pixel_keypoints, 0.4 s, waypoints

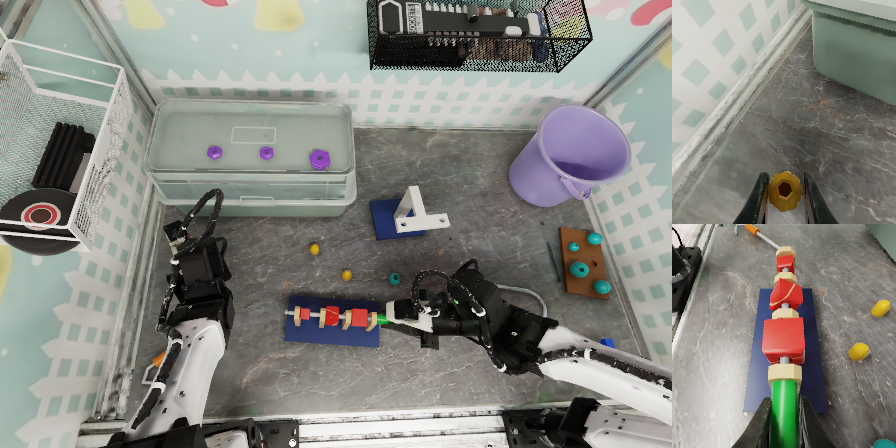R 103 189 652, -85 16 50, 6 -91 40, 19. L -304 79 693, -55 -25 80, 80 -44 42, 21. Camera 750, 7 -40 -91

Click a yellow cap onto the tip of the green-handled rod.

R614641501552651506552635494 L364586461367561479356562491
